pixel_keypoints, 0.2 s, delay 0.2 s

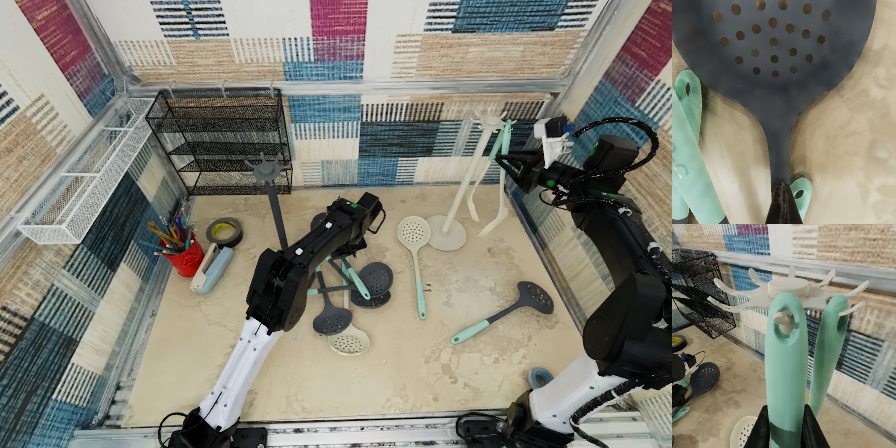R 382 -150 702, -66 -49 58, 75 -51 43, 18. L 14 78 913, -15 36 92, 92 -27 26, 0. Camera 795, -1 -63 -78

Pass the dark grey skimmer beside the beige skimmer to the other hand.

R726429507666401508671396497 L511522511507541509501544509
